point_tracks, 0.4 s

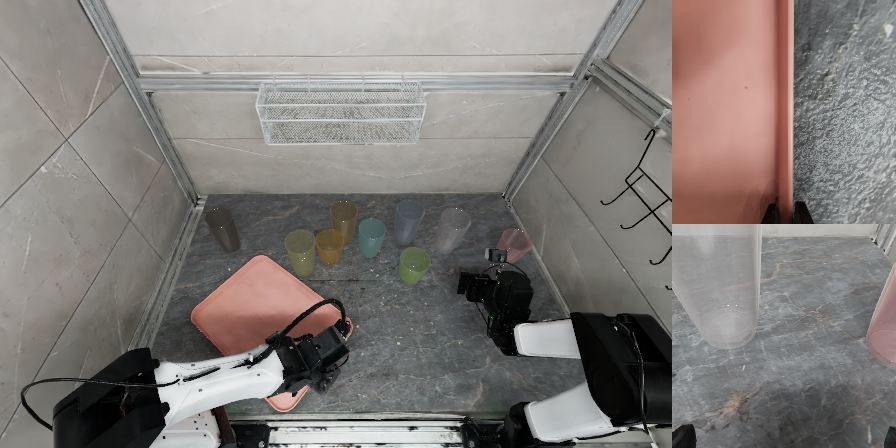R 396 135 827, 12 -41 90, 99 5 -11, 92. L -32 345 716, 19 43 88, 78 48 -40, 6. Camera 800, 0 -64 -77
0: (494.9, 300.7, 0.719)
1: (458.3, 271.5, 0.834)
2: (500.8, 274.4, 0.821)
10: (308.7, 367.9, 0.611)
11: (326.6, 372.0, 0.711)
12: (318.3, 364.6, 0.722)

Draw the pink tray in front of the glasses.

0: (513.1, 298.4, 0.729)
1: (475.3, 268.1, 0.842)
2: (517.5, 272.3, 0.830)
10: (327.0, 364.9, 0.612)
11: (338.8, 365.7, 0.718)
12: (331.6, 361.4, 0.724)
